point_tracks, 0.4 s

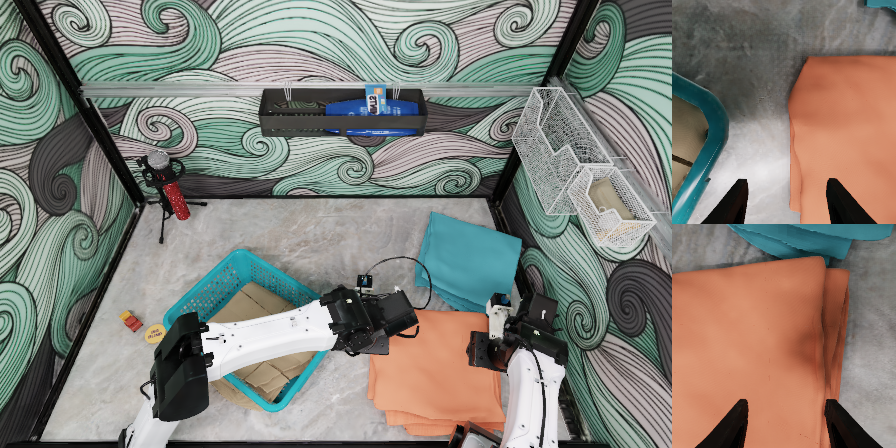R 313 272 808, -2 32 95, 99 17 -4, 56. L 61 236 805, 13 30 94, 99 2 -15, 56. Camera 890, 0 -65 -76
0: (509.5, 352.8, 0.694)
1: (465.9, 349.5, 0.809)
2: (502.0, 356.0, 0.807)
10: (361.0, 334.4, 0.691)
11: (383.1, 337.0, 0.799)
12: (347.2, 334.8, 0.810)

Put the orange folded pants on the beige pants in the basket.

0: (519.0, 359.5, 0.716)
1: (472.6, 355.6, 0.829)
2: (506.9, 360.8, 0.831)
10: (373.7, 346.7, 0.730)
11: (394.7, 345.6, 0.838)
12: (360.2, 344.4, 0.850)
